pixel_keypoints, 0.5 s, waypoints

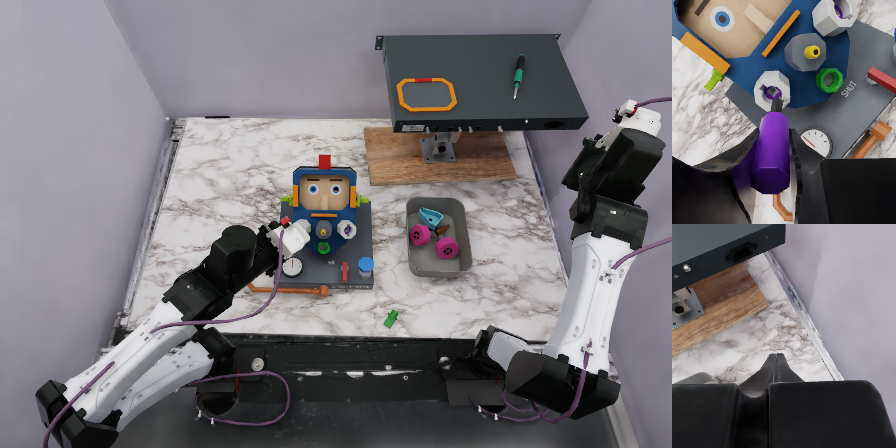R 477 -112 755, 40 -55 73, 90 38 -21, 0. L -110 37 841, 56 -42 71, 62 79 -2, 22. Camera 956, 1 -49 -87

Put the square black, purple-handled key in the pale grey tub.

R749459500 L439556389474514416465498410
